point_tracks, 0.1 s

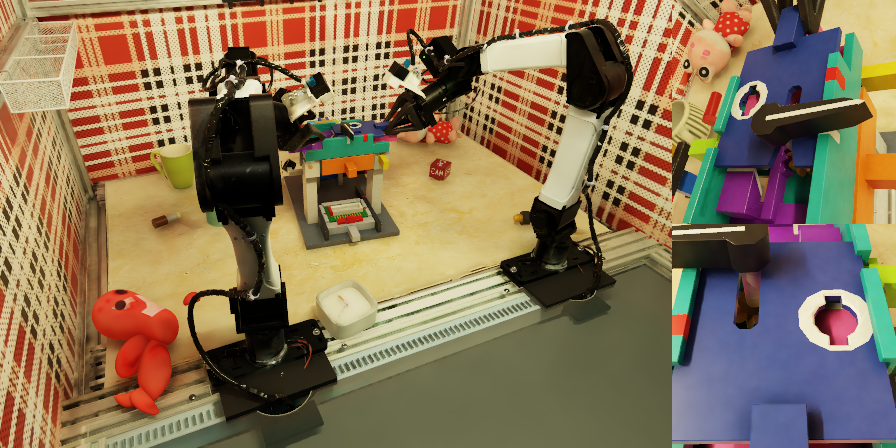R 117 -214 1016, -84 53 12, -24 -56 79, 18. L -43 -194 915, 68 0 73, 37 87 -34, 51. Camera 640, 0 -82 -58
0: (435.7, 96.2, 1.001)
1: (391.7, 130.4, 1.001)
2: (386.0, 123.7, 1.031)
10: (266.7, 116.1, 0.827)
11: (320.9, 140.7, 0.903)
12: (308.4, 112.5, 0.927)

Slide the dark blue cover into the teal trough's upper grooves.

0: (427.7, 97.3, 1.001)
1: (382.2, 129.6, 1.005)
2: (379.2, 126.1, 1.021)
10: (266.7, 116.1, 0.827)
11: (320.9, 140.5, 0.902)
12: (308.5, 112.6, 0.926)
